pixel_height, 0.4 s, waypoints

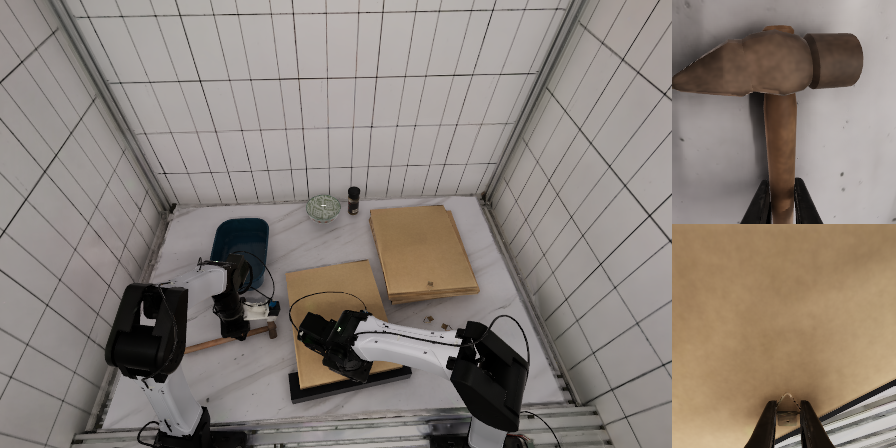R 33 853 280, 6 99 13, 92 -1 -39, 20. L -254 902 381, 5 99 -15, 27 -15 -95, 15. Camera 919, 0 76 65, 100 0 0

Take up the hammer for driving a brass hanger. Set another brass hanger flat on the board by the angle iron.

R350366075500499501511 L241334017502500500485
